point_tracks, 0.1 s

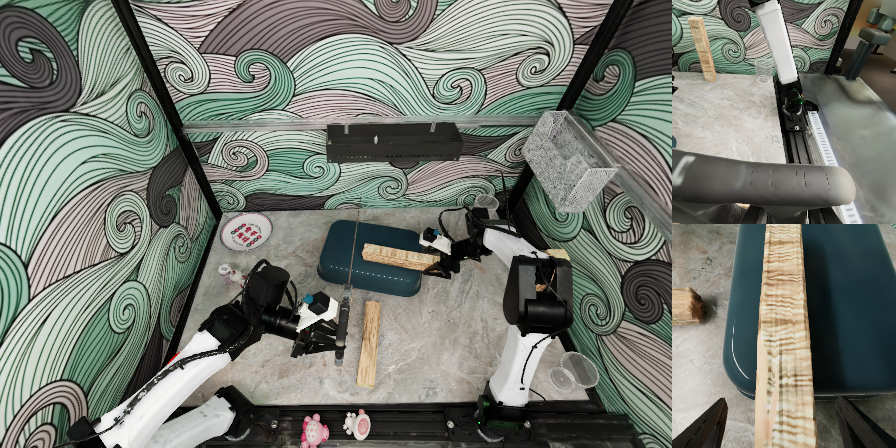R 281 114 948, -67 35 65, 25 -73 64, 81. L 8 237 636, 94 33 10, -15 64 -76, 27. Camera 897, -3 -67 -74
0: (464.4, 249.7, 0.870)
1: (426.5, 274.9, 0.916)
2: (428.4, 248.4, 0.980)
10: (284.3, 322.0, 0.624)
11: (338.4, 350.3, 0.618)
12: (341.5, 329.2, 0.653)

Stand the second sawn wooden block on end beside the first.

0: (464.5, 249.7, 0.870)
1: (426.9, 275.0, 0.918)
2: (428.9, 248.6, 0.982)
10: (284.3, 321.9, 0.624)
11: (339.4, 343.9, 0.628)
12: (340.7, 335.0, 0.643)
